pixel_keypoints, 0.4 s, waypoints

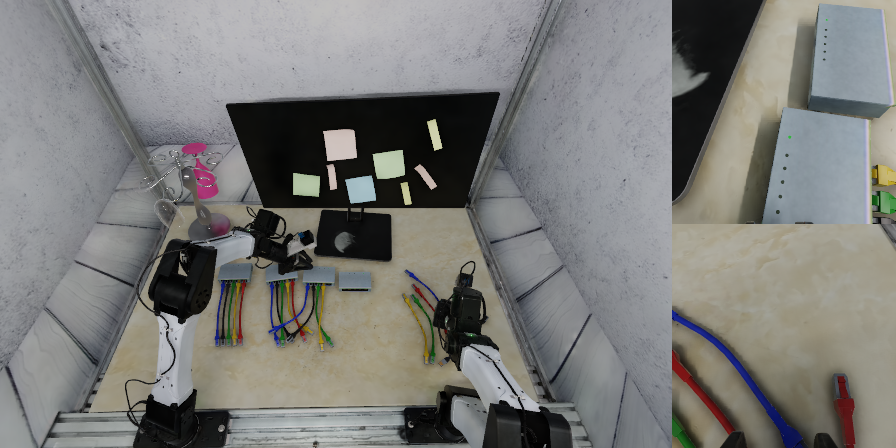R 317 228 879, 22 -9 97, 96 21 -20, 30. L -85 122 996, 78 35 52, 13 72 -68, 14. Camera 877, -1 -67 -74

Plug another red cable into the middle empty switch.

R629662506610632506631639507 L439541500473563503472554497
